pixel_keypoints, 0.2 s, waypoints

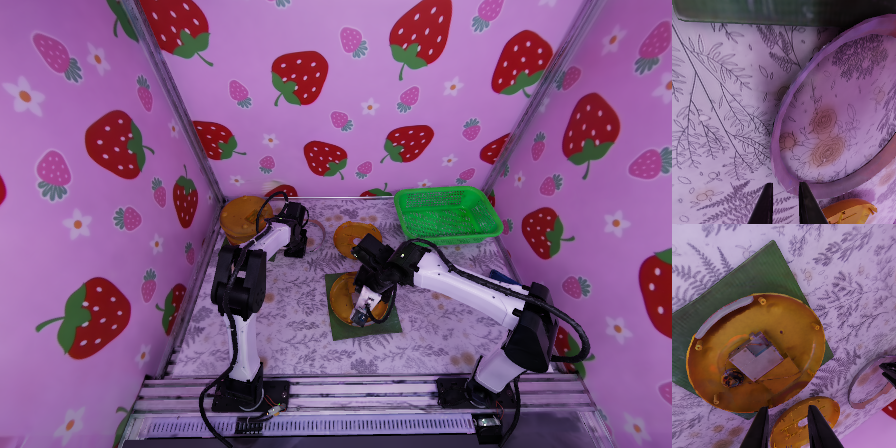R 75 196 775, -31 50 81, -86 -51 -2, 26. L -132 91 1000, 6 33 94, 10 -94 32, 17. Camera 874, 0 -64 -77

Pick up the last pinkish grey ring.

R545581500534609500518595500 L457526506463530507462548502
